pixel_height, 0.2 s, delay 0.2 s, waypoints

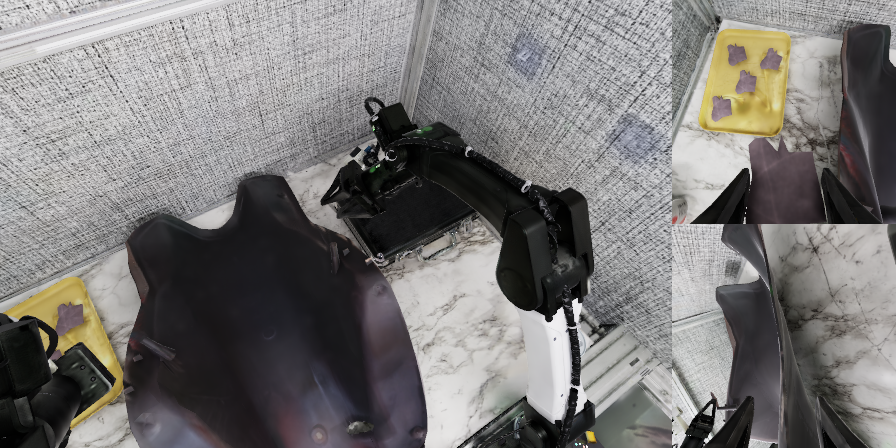R -7 596 414, -78 62 -13, 63 77 -11, 47. L -355 508 84, -45 79 42, 72 4 69, 52. Camera 752, -1 85 53, 100 1 0

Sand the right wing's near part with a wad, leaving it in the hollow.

R332212154492487505499 L100383294508490500459
